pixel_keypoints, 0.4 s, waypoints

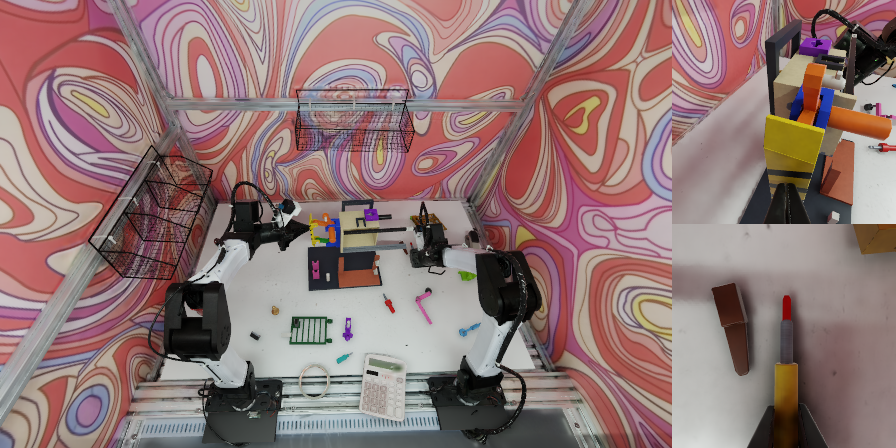R 306 129 1034, -7 17 98, 99 -8 8, 13. L -95 14 845, 87 -10 49, 41 70 -59, 0. Camera 890, 1 -64 -77

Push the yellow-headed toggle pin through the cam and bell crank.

R621526346603520368609519365 L431514500
